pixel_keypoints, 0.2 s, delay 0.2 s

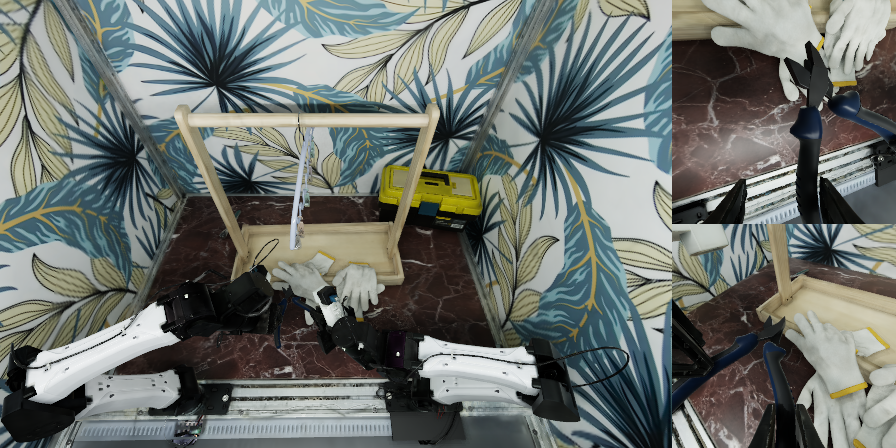R -48 219 700, -65 -23 72, 73 -43 52, 14. L -163 230 693, 31 34 89, 95 -6 -30, 51. Camera 888, 2 -62 -78

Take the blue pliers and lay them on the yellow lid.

R522671517487639528494631517 L395637512437642512414639509
